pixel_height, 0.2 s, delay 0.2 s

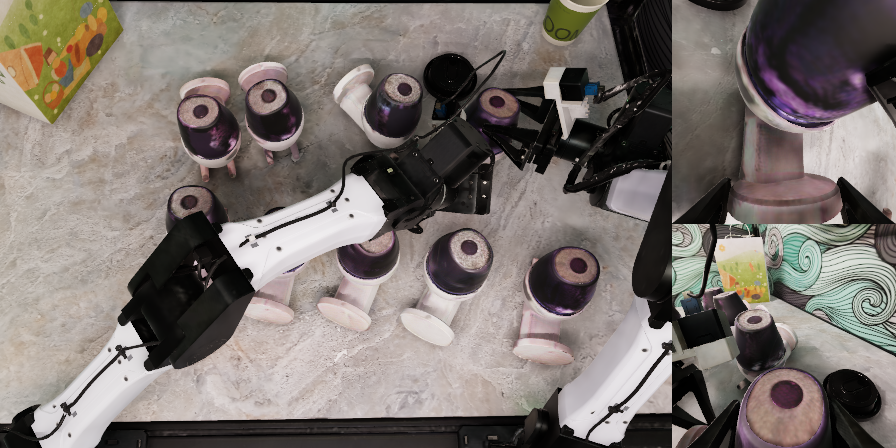R 249 712 450, -88 11 46, 47 6 88, 65. L 202 774 370, 53 73 42, 85 -45 -28, 76. Camera 828, 2 93 37, 100 -2 0

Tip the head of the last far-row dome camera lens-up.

R500116116500497501483 L462186053499501500484
